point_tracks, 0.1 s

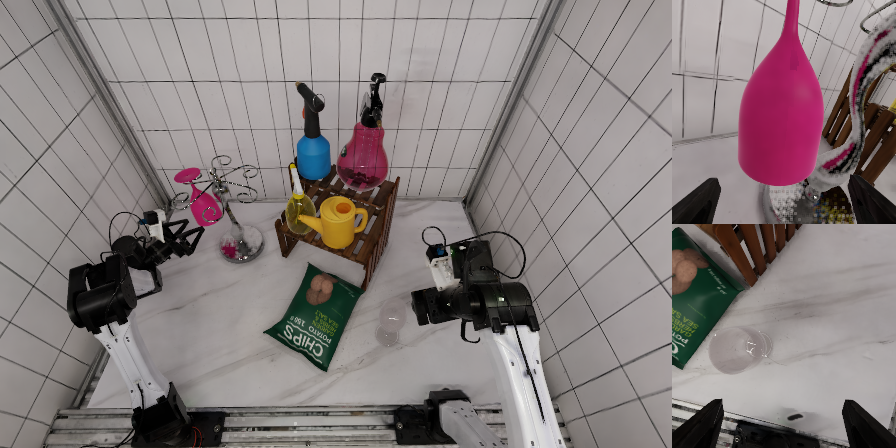R 216 171 703, -11 24 97, 97 -17 15, 87. L -442 8 982, 60 -62 50, 76 26 -59, 90. Camera 887, 0 -65 -76
0: (461.5, 301.9, 0.587)
1: (411.8, 307.0, 0.695)
2: (456.9, 297.1, 0.711)
10: (157.0, 252.9, 0.923)
11: (200.8, 231.8, 0.950)
12: (182.9, 222.1, 1.015)

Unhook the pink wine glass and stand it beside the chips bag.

0: (461.5, 301.8, 0.587)
1: (411.6, 306.9, 0.695)
2: (457.2, 296.9, 0.711)
10: (161.5, 246.7, 0.944)
11: (204.4, 227.6, 0.965)
12: (186.4, 214.1, 1.025)
